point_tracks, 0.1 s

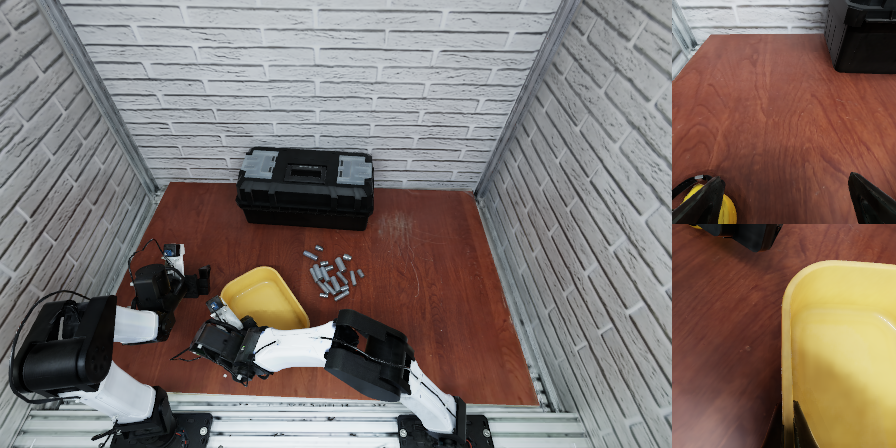R -247 262 856, -33 -4 94, 82 -51 26, 5. L -401 125 943, 0 -39 92, 100 1 0, 93. Camera 885, 2 -63 -78
0: (240.2, 347.2, 0.742)
1: (232.7, 332.1, 0.852)
2: (241.6, 326.1, 0.859)
10: (170.7, 294.8, 0.832)
11: (210.8, 269.7, 0.943)
12: (169.6, 269.2, 0.943)

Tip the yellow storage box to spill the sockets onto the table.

0: (240.2, 347.2, 0.742)
1: (233.6, 331.5, 0.853)
2: (240.8, 326.7, 0.858)
10: (170.7, 294.7, 0.832)
11: (210.8, 269.7, 0.943)
12: (169.6, 269.1, 0.943)
